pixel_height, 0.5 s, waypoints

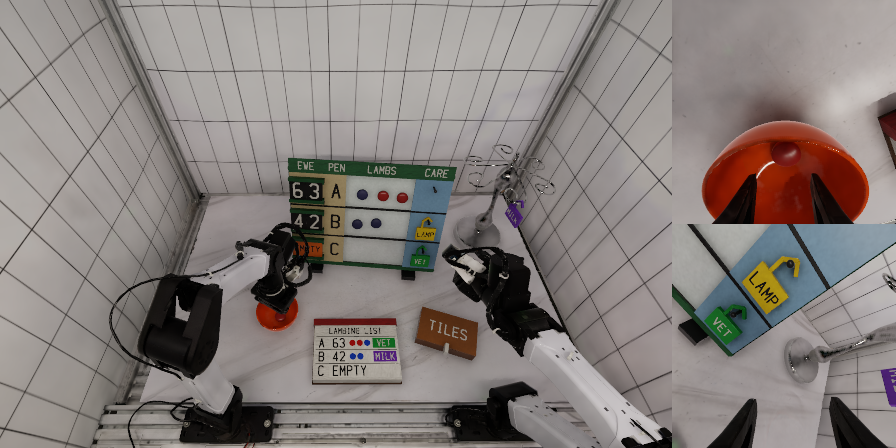R 323 688 460, -2 45 89, 62 -69 37, 55. L -159 825 410, 0 100 1, 86 0 -50, 39. Camera 885, 0 76 65, 100 1 0

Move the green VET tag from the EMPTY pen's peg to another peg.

R434275117510537566517 L240276158544455489499
